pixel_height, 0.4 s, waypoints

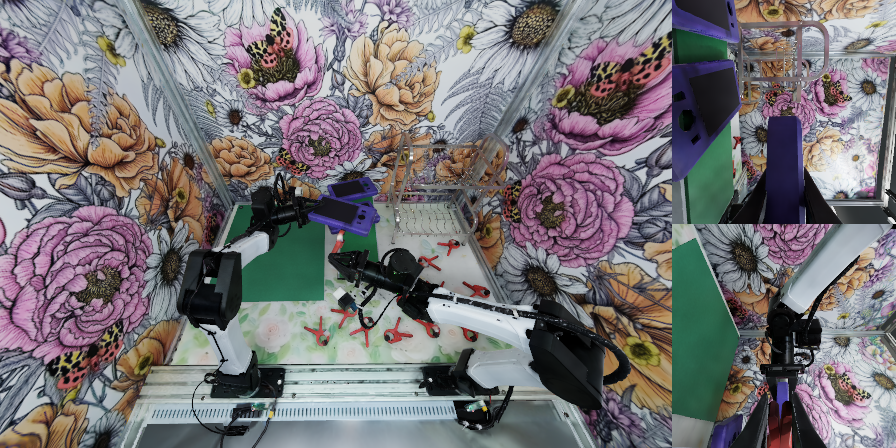R -5 520 317, -92 0 38, 0 -100 0, 18. L -49 519 518, 95 0 32, 0 -100 -1, 22. Camera 796, 0 76 65, 100 0 0

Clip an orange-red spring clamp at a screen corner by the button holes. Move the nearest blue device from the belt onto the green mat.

R340254276503499499482 L321206277500500500478
